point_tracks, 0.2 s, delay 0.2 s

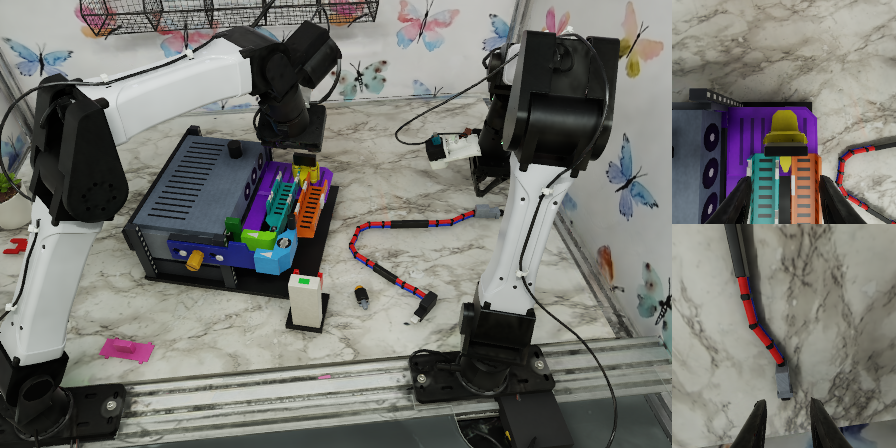R 268 -74 901, -5 66 75, 7 -75 66, 34. L -62 -137 832, 8 25 97, 99 11 -11, 51. Camera 685, -1 -69 -72
0: (499.3, 132.9, 0.810)
1: (481.8, 194.8, 0.883)
2: (478.1, 174.5, 0.918)
10: (287.1, 111.4, 0.717)
11: (320.1, 146.2, 0.828)
12: (279.7, 142.4, 0.836)

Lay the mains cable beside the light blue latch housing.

0: (503.0, 134.6, 0.813)
1: (491.2, 197.7, 0.881)
2: (484.8, 178.2, 0.918)
10: (288.4, 112.6, 0.719)
11: (320.5, 147.7, 0.831)
12: (280.8, 143.7, 0.839)
